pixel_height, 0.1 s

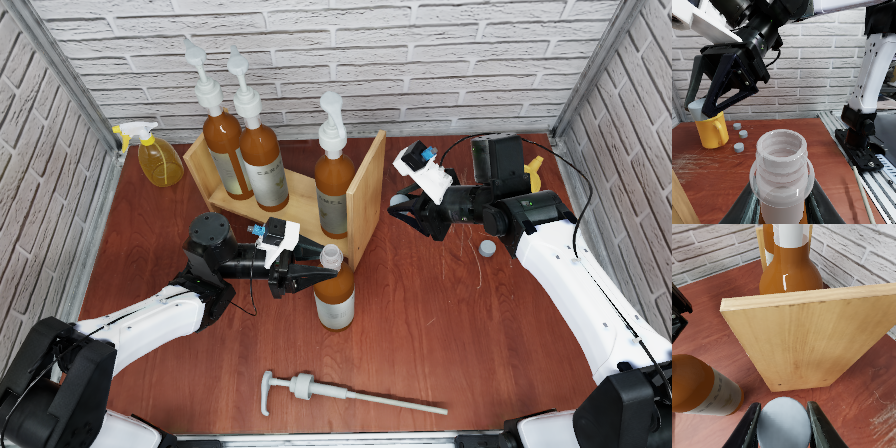R 89 625 416, -75 53 39, 49 5 87, 31. L -31 642 315, 100 1 -4, -4 0 -100, 29. Camera 892, -3 86 52, 100 3 0

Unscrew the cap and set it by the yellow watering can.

R412193256504522498469 L329263250500500500471
